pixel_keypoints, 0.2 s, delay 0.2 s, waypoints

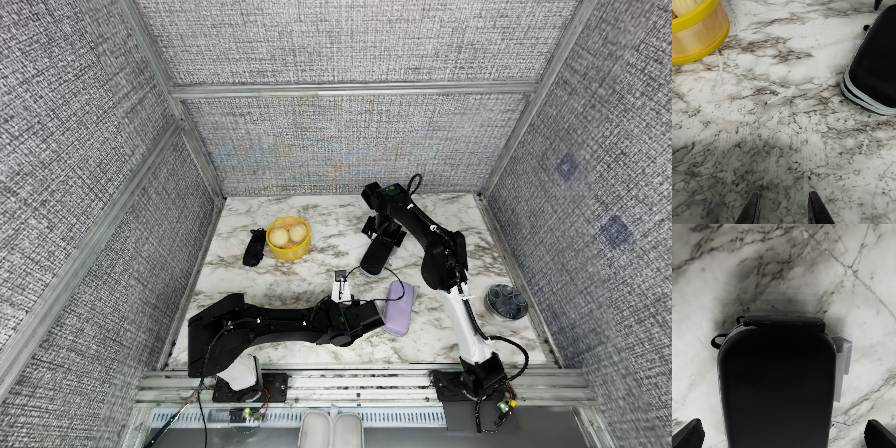R 168 61 996, 9 58 81, 87 36 -35, 92. L 12 217 838, -3 -23 97, 100 -3 3, 27. Camera 885, -2 -64 -77

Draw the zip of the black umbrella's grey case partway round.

R549498527531518524561537524 L506641500510607500497608500
